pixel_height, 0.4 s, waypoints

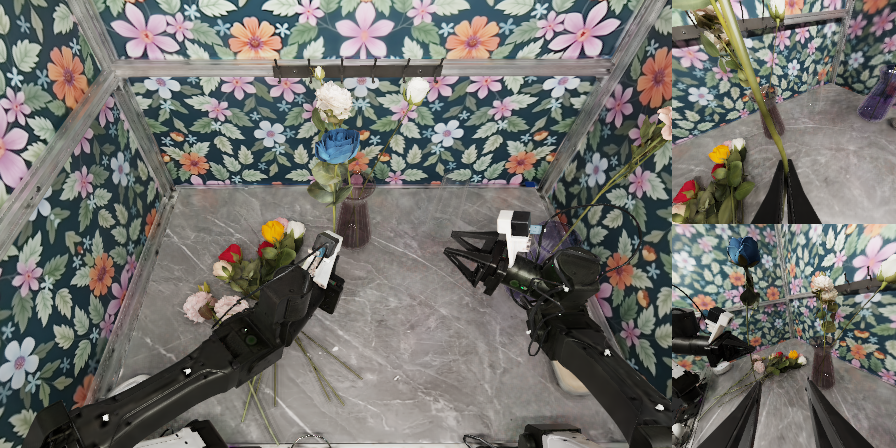R 214 580 425, -87 -7 48, 47 17 87, 46. L -8 622 420, 44 26 86, 87 12 -48, 4. Camera 886, 0 77 63, 100 0 0

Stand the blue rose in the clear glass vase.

R420238339516464503499 L360247301523538497496
